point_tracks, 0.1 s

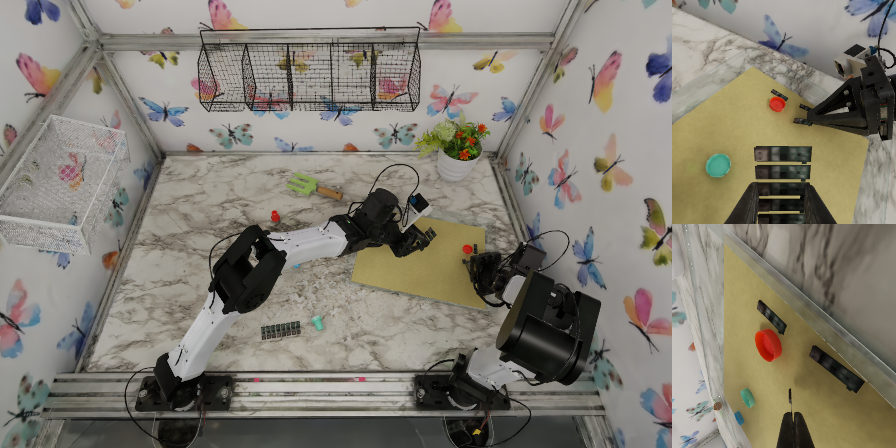R 356 105 944, -18 -20 96, 15 96 23, 1. L 214 39 903, 87 15 47, 29 61 -74, 31. Camera 878, 0 -57 -82
0: (498.8, 279.9, 0.829)
1: (470.6, 260.3, 0.942)
2: (471.0, 267.7, 0.947)
10: (382.6, 232.6, 0.846)
11: (425.8, 246.0, 0.884)
12: (416.4, 233.0, 0.921)

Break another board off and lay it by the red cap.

0: (498.9, 280.4, 0.830)
1: (470.7, 261.2, 0.944)
2: (471.2, 268.3, 0.948)
10: (382.6, 232.6, 0.846)
11: (424.8, 244.6, 0.888)
12: (417.4, 234.3, 0.917)
